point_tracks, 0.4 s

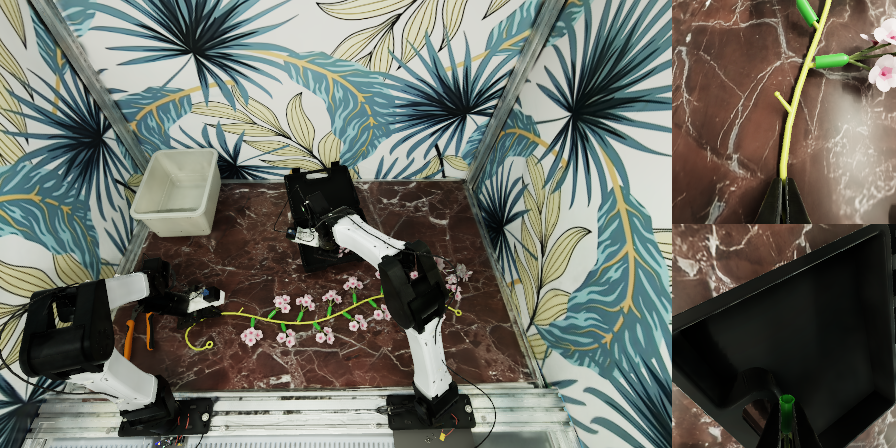R -26 64 961, -7 25 97, 17 -95 26, 9. L -329 245 893, 65 37 67, 12 81 -57, 5. Camera 880, 1 -60 -80
0: (329.3, 237.3, 0.845)
1: (326.2, 250.5, 0.957)
2: (328.0, 240.9, 0.964)
10: (173.7, 304.0, 0.813)
11: (216.0, 317.5, 0.886)
12: (216.8, 308.8, 0.900)

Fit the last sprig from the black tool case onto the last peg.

0: (317.2, 247.8, 0.801)
1: (313.5, 256.4, 0.916)
2: (313.0, 248.5, 0.919)
10: (173.6, 307.4, 0.814)
11: (214.8, 321.6, 0.888)
12: (215.6, 314.6, 0.900)
